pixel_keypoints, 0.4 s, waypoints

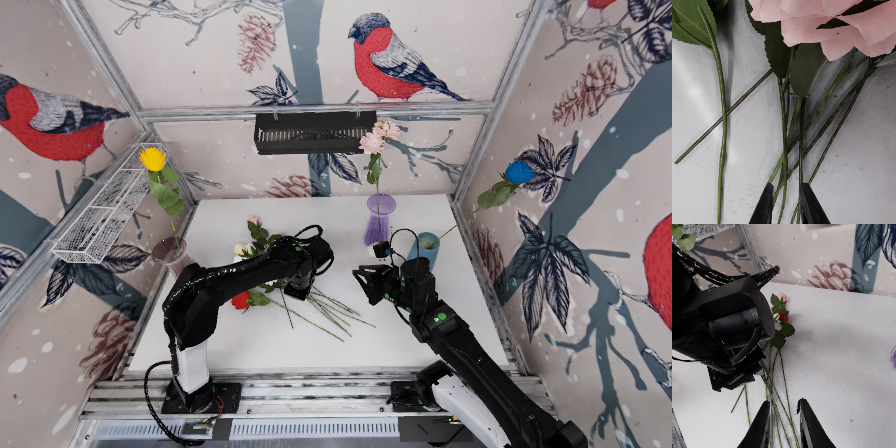R 63 127 730, -68 -27 68, 73 -33 60, 23. L -109 208 875, -8 51 86, 33 -80 50, 20. Camera 871, -2 -64 -77

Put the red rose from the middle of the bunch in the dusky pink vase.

R561601499517578497530565503 L465584539467597531464609536
